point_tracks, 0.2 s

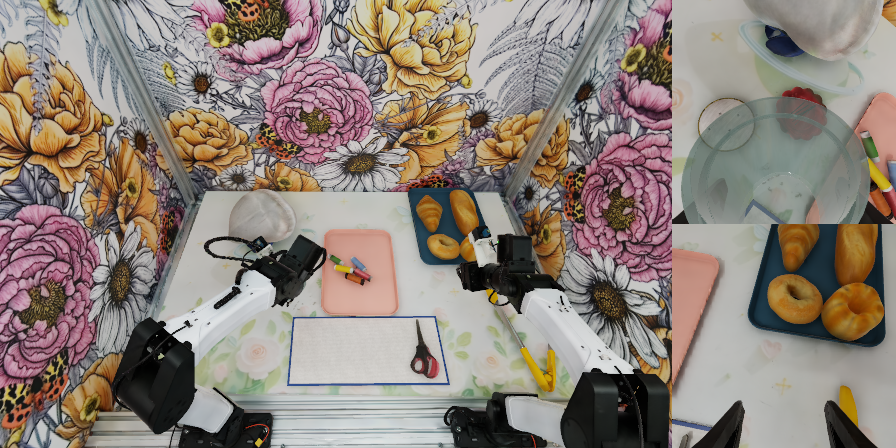R 351 119 873, -11 -2 99, 99 -14 11, 59. L -137 134 863, -23 7 97, 78 -58 22, 79. Camera 886, -1 -65 -76
0: (497.8, 277.9, 0.753)
1: (456.3, 271.9, 0.869)
2: (484.9, 267.4, 0.877)
10: (286.9, 280.7, 0.746)
11: (298.5, 264.4, 0.874)
12: (267.1, 288.0, 0.852)

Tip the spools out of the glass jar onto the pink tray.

0: (497.8, 277.8, 0.753)
1: (456.2, 271.9, 0.869)
2: (485.0, 267.3, 0.877)
10: (273.7, 283.6, 0.756)
11: (274.6, 262.4, 0.878)
12: (246.1, 283.6, 0.848)
